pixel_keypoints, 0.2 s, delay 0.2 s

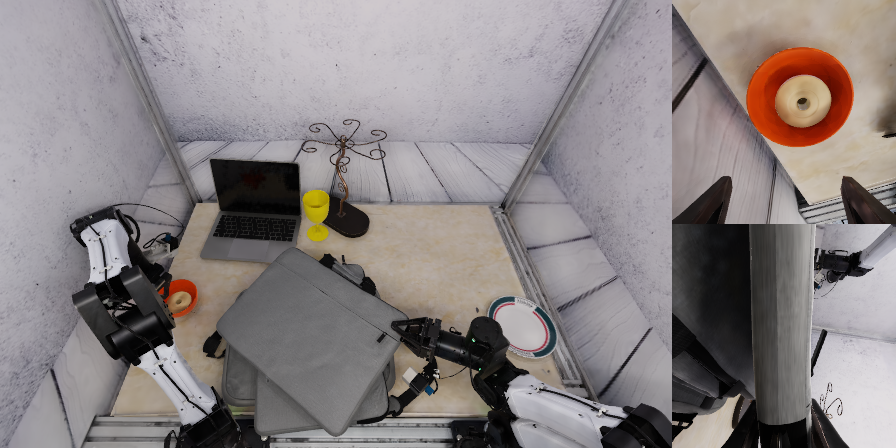R 141 240 752, -91 -22 35, -15 -62 -77, 30. L -468 164 836, -1 67 74, 90 32 -28, 75. Camera 876, 1 -66 -75

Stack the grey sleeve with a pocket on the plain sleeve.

R614690509561669500560663532 L296555500333607499303584501
